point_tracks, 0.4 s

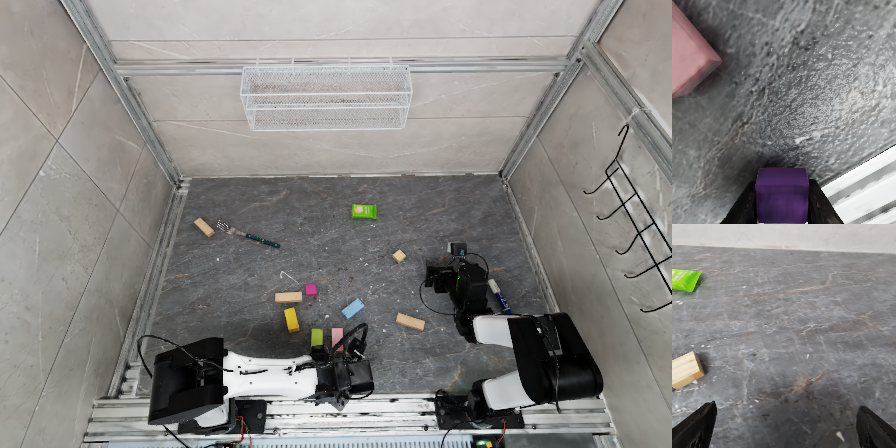R 310 113 1006, -5 -49 87, 100 -6 2, 93. L -4 398 871, 8 44 90, 80 51 -32, 29. Camera 964, 0 -55 -83
0: (459.3, 291.0, 0.902)
1: (425.0, 264.7, 1.005)
2: (464.1, 262.2, 1.007)
10: (329.7, 383.8, 0.763)
11: (342.2, 391.9, 0.863)
12: (326.4, 378.9, 0.879)

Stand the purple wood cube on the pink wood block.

0: (459.4, 290.9, 0.902)
1: (425.0, 264.6, 1.005)
2: (464.2, 262.1, 1.007)
10: (328.4, 355.7, 0.748)
11: (339.0, 367.6, 0.847)
12: (332.8, 357.5, 0.859)
